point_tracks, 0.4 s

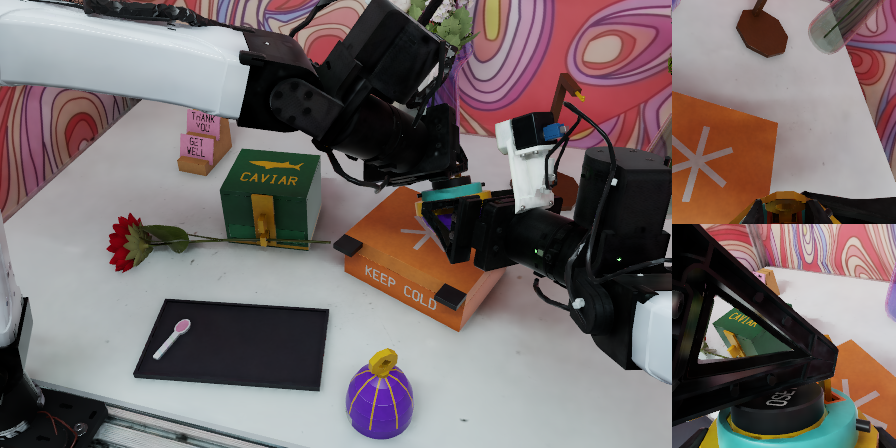R 135 -19 615, -55 -33 77, 83 -12 54, 80. L 126 -66 626, 65 15 74, 76 -10 -65, 19. Camera 566, 0 -77 -64
0: (552.7, 245.7, 0.523)
1: (425.4, 211.3, 0.588)
2: (491.1, 201.8, 0.643)
10: (386.0, 136.0, 0.537)
11: (465.7, 161.8, 0.613)
12: (434.4, 167.7, 0.639)

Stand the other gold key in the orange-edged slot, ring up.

0: (552.8, 245.6, 0.523)
1: (439.7, 209.2, 0.599)
2: (478.7, 203.5, 0.631)
10: (386.9, 137.9, 0.538)
11: (458.1, 165.3, 0.621)
12: (442.1, 168.2, 0.634)
